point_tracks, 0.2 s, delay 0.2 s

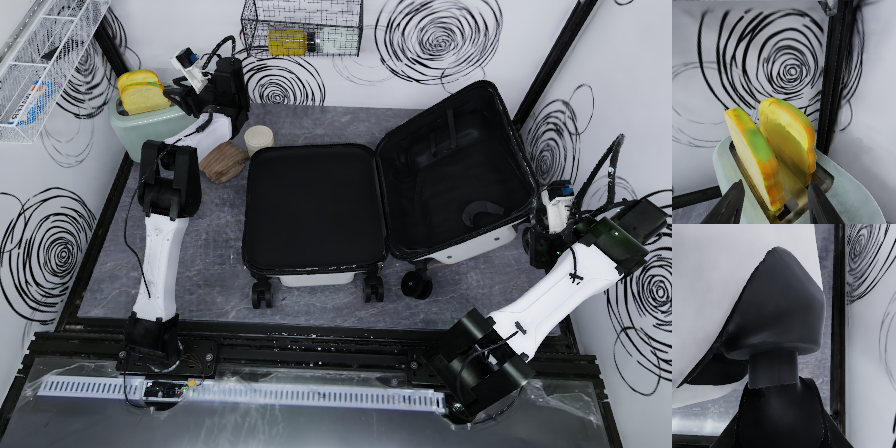R 391 32 761, 2 -11 99, 100 -8 -3, 43. L -399 -333 974, -95 -26 17, 31 -80 52, 44. Camera 894, 2 -51 -86
0: (576.2, 252.3, 0.641)
1: (523.4, 242.1, 0.761)
2: (556.6, 239.5, 0.760)
10: (217.5, 98.6, 0.954)
11: (180.2, 80.5, 0.991)
12: (166.6, 96.7, 0.958)

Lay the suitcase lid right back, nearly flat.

0: (583.2, 253.8, 0.693)
1: (533.0, 231.3, 0.806)
2: (560.7, 226.3, 0.804)
10: (217.5, 98.6, 0.954)
11: (180.2, 80.6, 0.991)
12: (166.6, 96.7, 0.958)
